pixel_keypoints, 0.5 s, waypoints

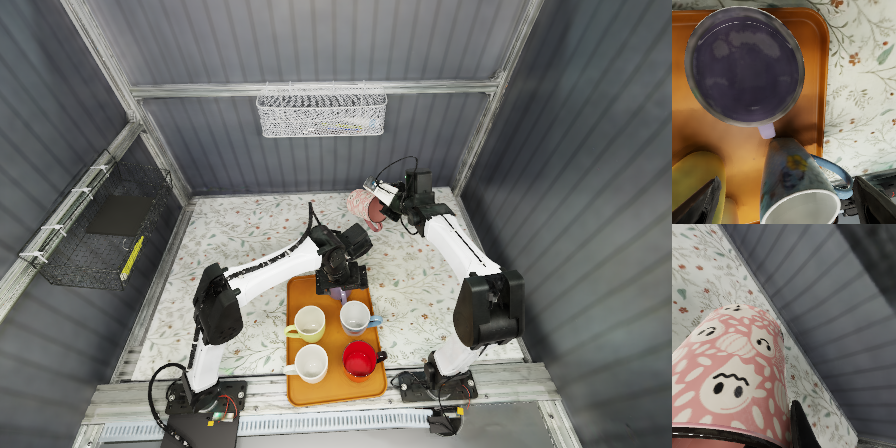R 141 -84 871, -40 -26 88, 52 -85 -2, 7. L 27 185 810, 21 60 78, 98 -17 -13, 90. Camera 874, -1 -64 -77

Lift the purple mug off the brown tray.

R569465490547458497550451495 L503576495522598518482595503
